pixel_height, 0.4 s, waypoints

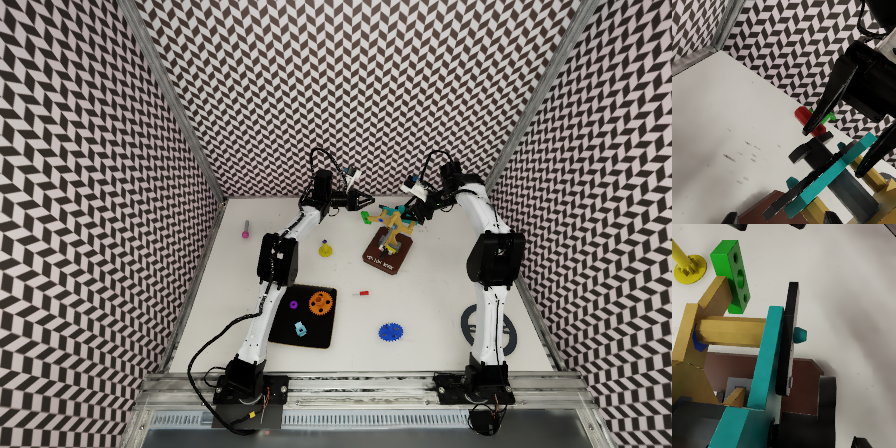R 231 719 633, -71 67 21, 40 13 91, 54. L 107 707 681, 99 13 11, 17 -55 -82, 38. Camera 881, -1 78 63, 100 2 0

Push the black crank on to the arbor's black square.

R406211162500500500491 L370199175500500500501
